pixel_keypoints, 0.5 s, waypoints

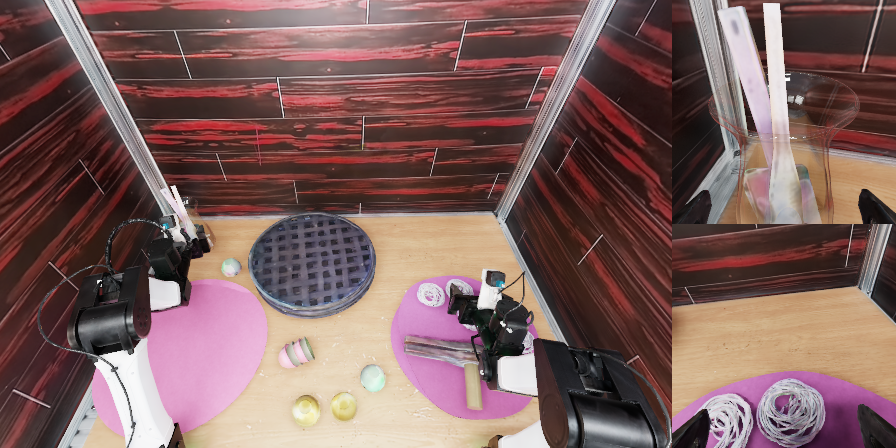R 343 166 803, 4 -50 86, 100 9 1, 94. L -443 23 933, -22 -62 75, 98 -17 14, 93. Camera 796, -3 -70 -71

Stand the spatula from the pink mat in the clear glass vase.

R653653500 L345531538372487535330497534
